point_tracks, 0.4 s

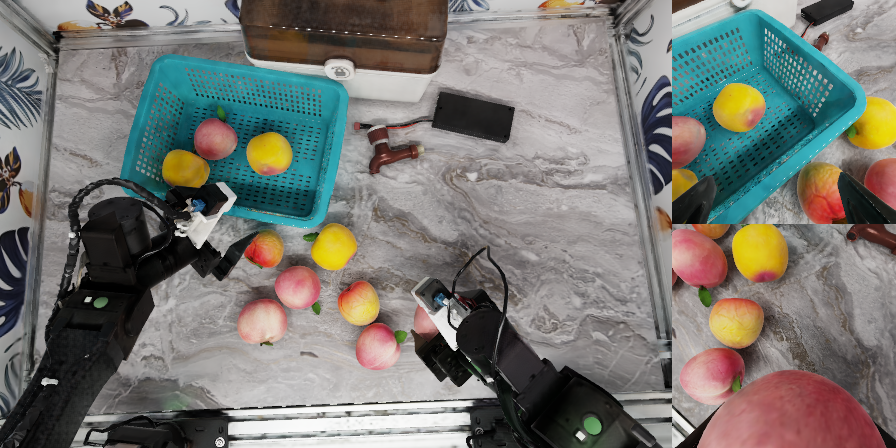R 150 138 634, -34 -23 91, 74 -66 11, 78. L -163 -13 668, 57 -45 69, 69 72 -9, 92. Camera 787, -2 -18 -98
0: (492.6, 360.0, 0.524)
1: (413.6, 340.6, 0.628)
2: (461.2, 295.0, 0.639)
10: (166.0, 254.4, 0.585)
11: (255.0, 242.1, 0.663)
12: (207.0, 190.1, 0.673)

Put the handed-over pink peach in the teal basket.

0: (492.7, 360.0, 0.525)
1: (423.8, 330.8, 0.630)
2: (451.5, 304.3, 0.637)
10: (177.4, 288.0, 0.576)
11: (274.2, 267.7, 0.619)
12: (226.8, 203.9, 0.612)
